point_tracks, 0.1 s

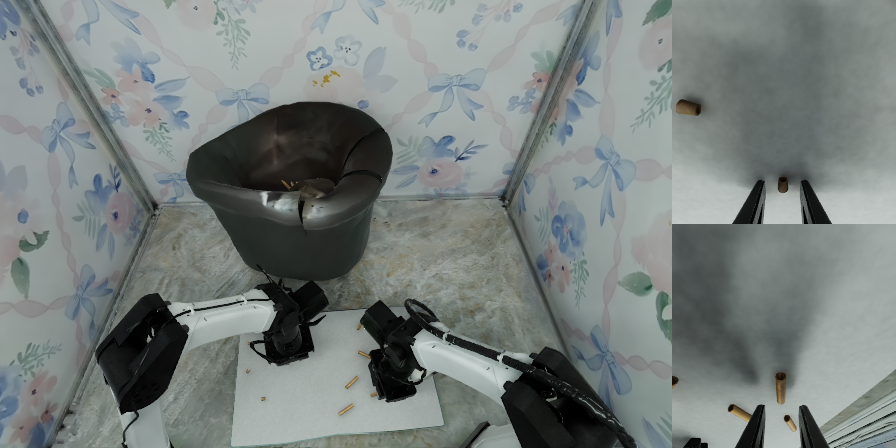R 95 355 804, -20 71 68, 29 71 -65, 24. L -99 313 876, 4 66 75, 96 -23 15, 25. Camera 876, -4 -66 -75
0: (397.9, 364.0, 0.723)
1: (376.6, 379.3, 0.818)
2: (384.2, 399.6, 0.790)
10: (286.4, 335.5, 0.786)
11: (302.9, 355.4, 0.879)
12: (284.1, 360.8, 0.872)

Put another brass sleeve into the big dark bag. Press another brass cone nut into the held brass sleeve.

0: (397.5, 365.9, 0.731)
1: (376.0, 380.3, 0.827)
2: (383.7, 400.9, 0.798)
10: (286.4, 335.5, 0.786)
11: (302.9, 355.4, 0.879)
12: (284.1, 360.7, 0.872)
